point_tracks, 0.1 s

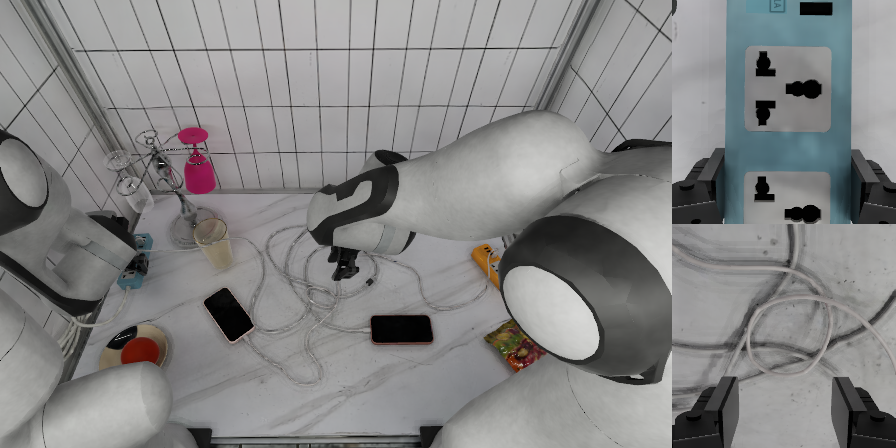R -1 98 881, -30 64 71, 20 77 -61, 42. L -526 121 976, -1 42 91, 100 -7 5, 47. Camera 892, -1 -63 -78
0: (353.0, 234.3, 0.796)
1: (333.1, 255.3, 0.900)
2: (338.3, 277.5, 0.863)
10: (106.4, 255.2, 0.867)
11: (144.9, 270.1, 0.978)
12: (118.1, 272.2, 0.975)

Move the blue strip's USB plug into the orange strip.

0: (336.0, 226.5, 0.793)
1: (317.4, 250.2, 0.894)
2: (323.5, 271.8, 0.857)
10: (112.3, 260.9, 0.842)
11: (144.7, 277.0, 0.950)
12: (134.1, 276.3, 0.951)
